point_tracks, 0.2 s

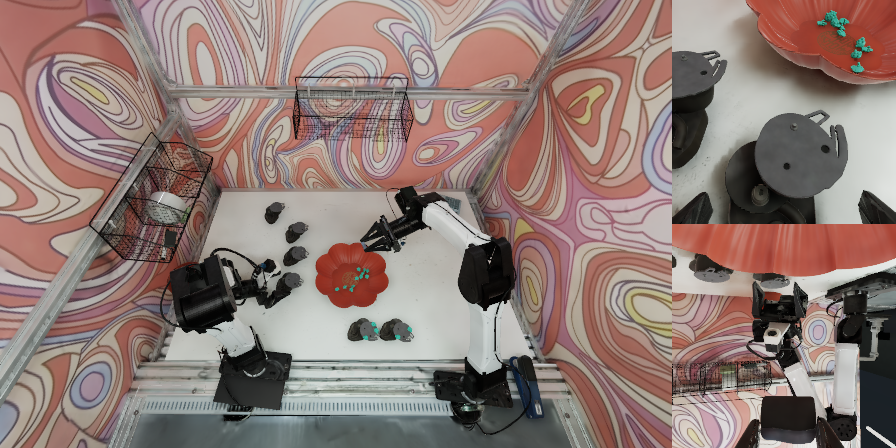R 92 62 839, -88 45 17, 28 76 -58, 30. L -182 198 925, 78 -2 62, 48 65 -58, 85. Camera 895, 0 -61 -79
0: (402.4, 226.8, 0.819)
1: (363.6, 238.0, 0.854)
2: (369.1, 251.1, 0.825)
10: (246.7, 288.9, 0.850)
11: (287.8, 295.7, 0.894)
12: (276.4, 271.3, 0.956)

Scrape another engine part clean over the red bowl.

0: (402.4, 226.9, 0.819)
1: (365.2, 241.8, 0.845)
2: (367.4, 247.1, 0.834)
10: (237.2, 283.1, 0.793)
11: (281.1, 291.9, 0.839)
12: (269.4, 266.1, 0.901)
